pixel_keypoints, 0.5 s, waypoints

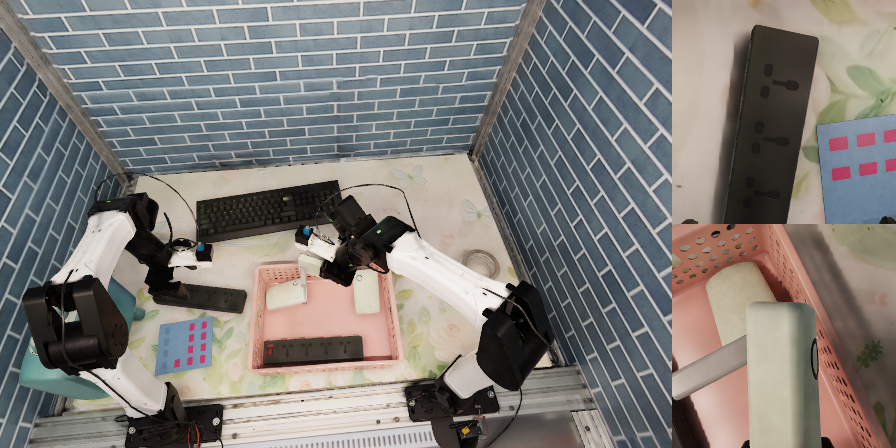R -21 102 829, -47 35 81, 36 -76 54, 28. L -350 134 862, 34 62 71, 5 74 -67, 81. Camera 904, -1 -57 -82

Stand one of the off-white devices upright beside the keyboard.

R521549480489574489491561469 L331535450375605431373556454
